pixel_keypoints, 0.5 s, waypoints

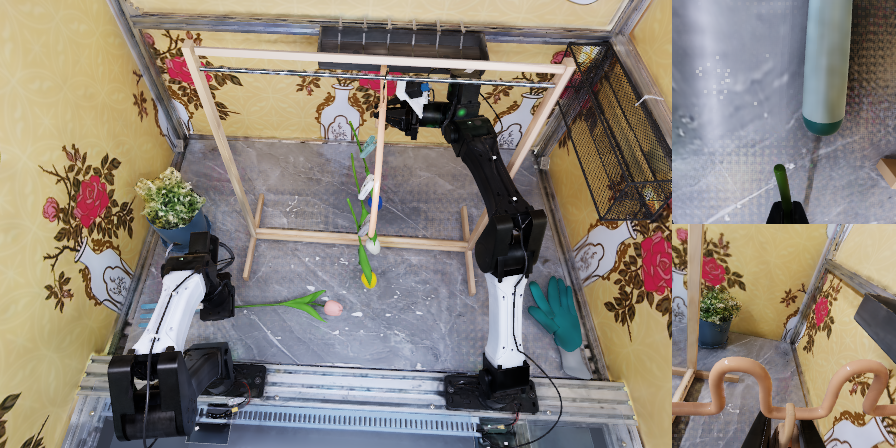R 99 -253 905, -97 -12 20, 17 -96 23, 16. L -255 196 957, 9 46 88, -11 -88 47, 4. Camera 981, 1 -53 -85

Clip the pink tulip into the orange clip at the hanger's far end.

R596345514542345516543333512 L385572475409579482407589489
